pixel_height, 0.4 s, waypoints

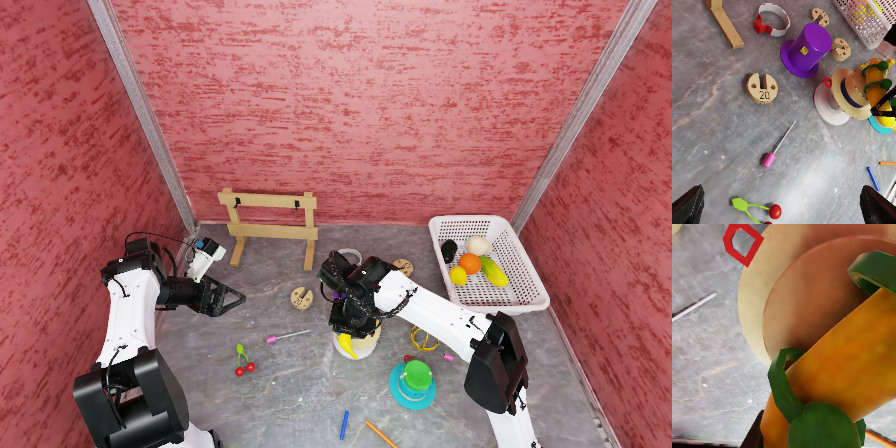R 36 759 372, -15 99 3, 97 15 -18, 23. L -235 666 421, 66 65 38, 72 -41 -56, 91. Camera 888, 1 72 69, 100 -2 0

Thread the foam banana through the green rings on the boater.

R347332121500504497490 L229293222
